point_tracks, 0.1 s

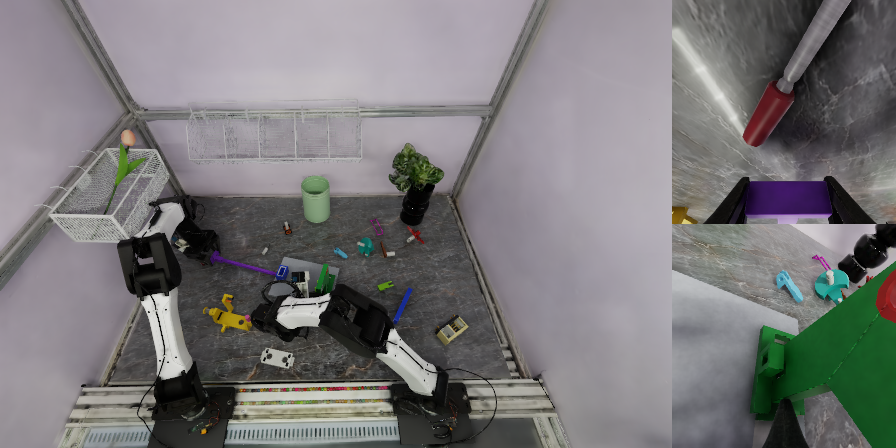R -47 220 908, 45 -33 83, 84 -15 -52, 0. L -428 116 997, 24 68 70, 25 -74 63, 50. Camera 878, 0 -63 -77
0: (300.2, 315.8, 0.808)
1: (318.6, 293.4, 0.913)
2: (323.7, 293.2, 0.903)
10: (193.0, 234.9, 0.914)
11: (218.4, 249.3, 1.019)
12: (207.9, 265.5, 0.975)

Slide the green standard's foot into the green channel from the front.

0: (301.5, 312.1, 0.813)
1: (319.4, 289.6, 0.917)
2: (324.5, 289.5, 0.907)
10: (191.9, 235.0, 0.912)
11: (216.8, 250.4, 1.015)
12: (208.2, 264.2, 0.978)
